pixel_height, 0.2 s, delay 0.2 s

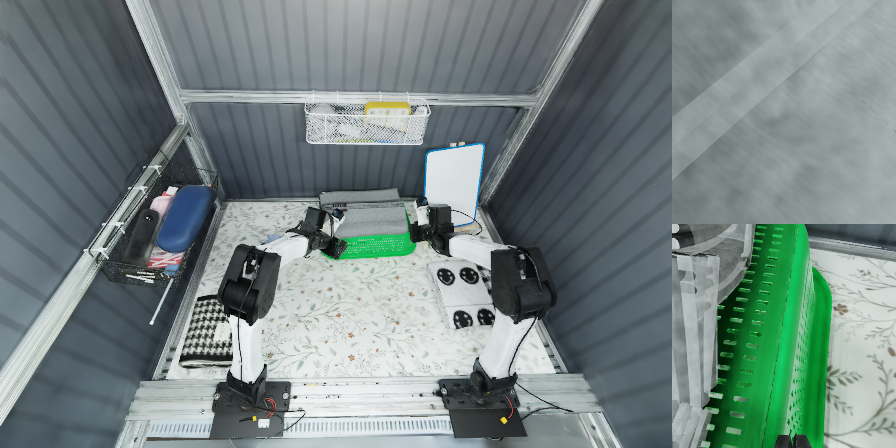R 295 767 651, -16 62 77, 98 -1 21, 0. L -2 789 598, 43 73 53, 78 0 -63, 90. Camera 864, 1 76 65, 100 -1 0

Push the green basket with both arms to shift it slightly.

R414228092498499501500 L335241074500502499501
